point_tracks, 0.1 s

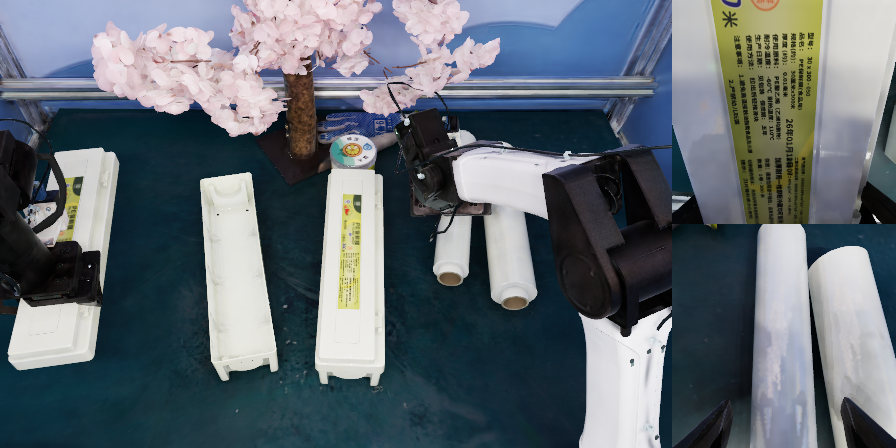R 195 -44 904, 33 4 94, 94 -2 -33, 74. L -347 98 694, -2 54 84, 99 -10 8, 86. Camera 739, 0 -63 -78
0: (444.6, 190.4, 0.791)
1: (426.5, 198.4, 0.920)
2: (484.7, 196.5, 0.889)
10: (14.6, 255.2, 0.592)
11: (103.3, 297.1, 0.698)
12: (15.9, 306.7, 0.689)

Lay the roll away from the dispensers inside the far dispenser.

0: (447.0, 193.0, 0.823)
1: (429.1, 200.2, 0.952)
2: (485.1, 198.4, 0.921)
10: (14.5, 255.1, 0.592)
11: (86.4, 298.9, 0.696)
12: (33.1, 304.7, 0.691)
